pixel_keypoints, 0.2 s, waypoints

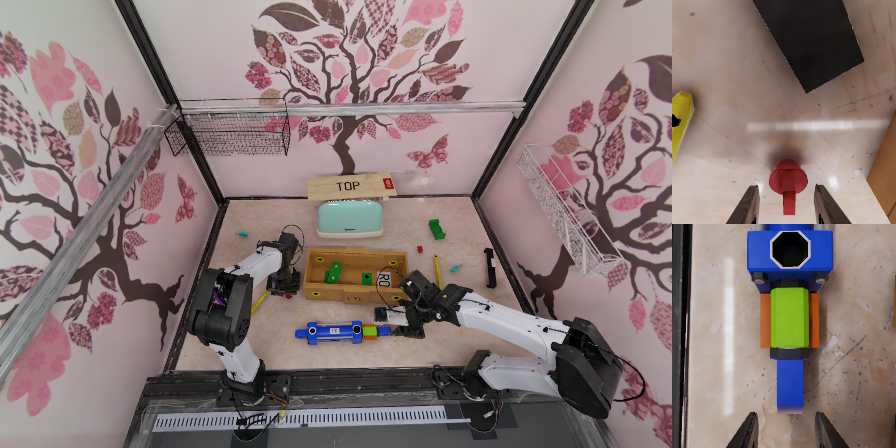R 172 309 808, -45 58 68, -3 -77 64, 36. L -164 234 918, 1 64 77, 100 -2 0, 33. Camera 888, -1 -64 -77

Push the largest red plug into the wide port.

R584633500559672496556639503 L446577503459602503446603503
